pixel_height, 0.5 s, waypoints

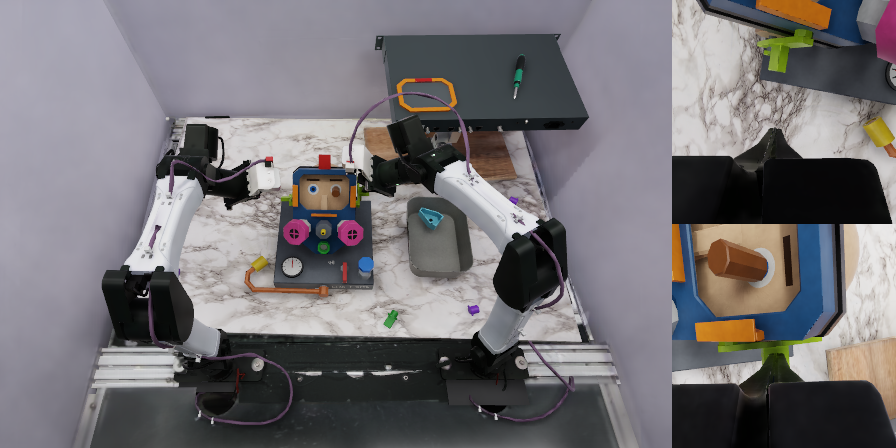R 74 766 536, -70 68 23, 6 -27 96, 0. L -181 754 507, 62 71 33, 15 31 -94, 0. Camera 956, 0 87 49, 100 -1 0

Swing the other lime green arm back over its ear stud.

R366197158497501498500 L256195202500500500500
